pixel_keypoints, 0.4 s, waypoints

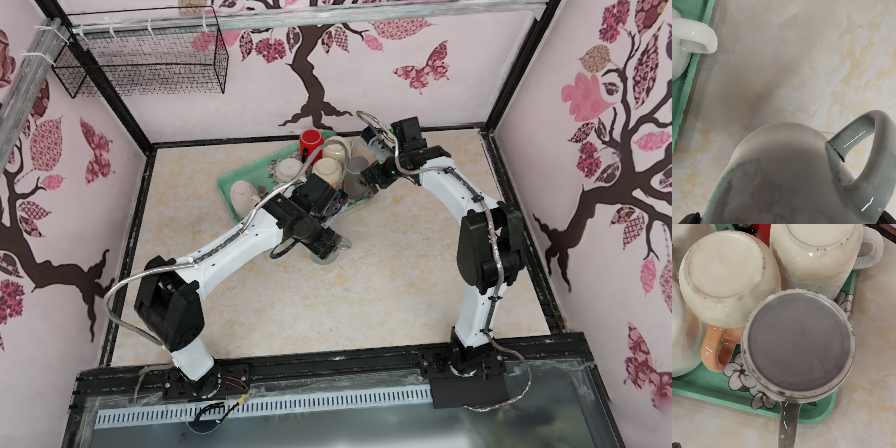R 102 -143 995, -43 -3 90, 73 -59 33, 92. L -35 36 907, 25 22 94, 74 58 -34, 73. Camera 956, -2 -49 -87

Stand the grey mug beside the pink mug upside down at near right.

R562413510521440508552404511 L500523493521551496507528485
